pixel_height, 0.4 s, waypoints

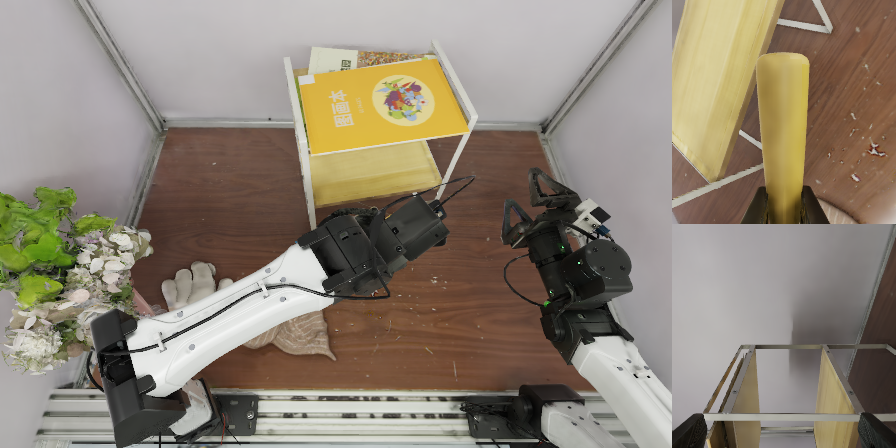R 337 510 344, -12 1 99, 3 100 0, 92. L 70 535 270, 13 77 62, 48 50 -72, 19. Camera 769, 1 88 47, 100 -1 0

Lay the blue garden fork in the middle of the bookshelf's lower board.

R526189269505500502499 L399214245521514504481
